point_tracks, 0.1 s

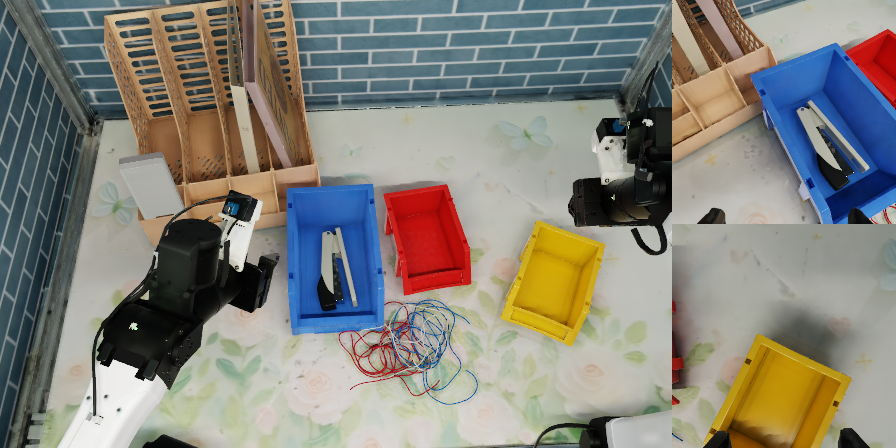R 382 -26 902, -1 5 100, 100 -3 2, 50. L -115 40 841, 33 -32 89, 92 34 -22, 56. Camera 979, -1 -52 -85
0: (633.1, 198.6, 0.782)
1: (569.2, 207.1, 0.901)
2: (615.8, 205.6, 0.903)
10: (208.9, 288.8, 0.734)
11: (277.9, 262.5, 0.832)
12: (229.1, 243.5, 0.849)

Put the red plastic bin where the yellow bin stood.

done
